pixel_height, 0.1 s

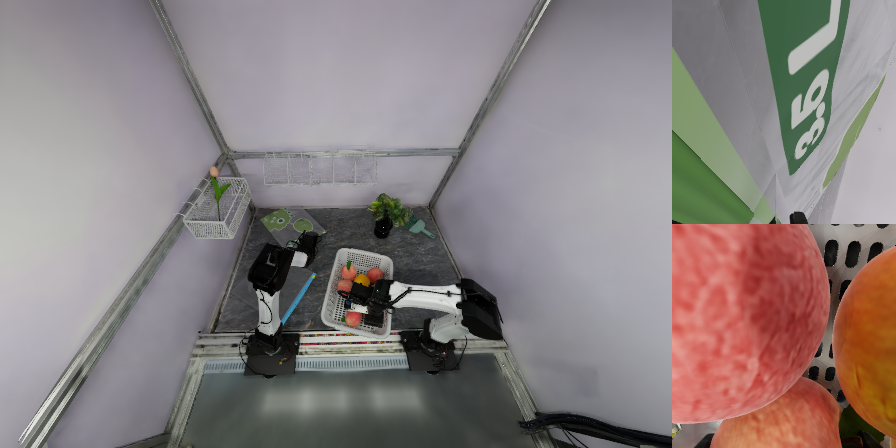R 151 832 210, 2 100 0, 17 -1 99, 67. L -157 849 586, -20 56 80, -17 -83 53, 3. Camera 884, 0 77 64, 100 0 0

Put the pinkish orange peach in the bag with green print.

R373311095500500500485 L307242032495504504497
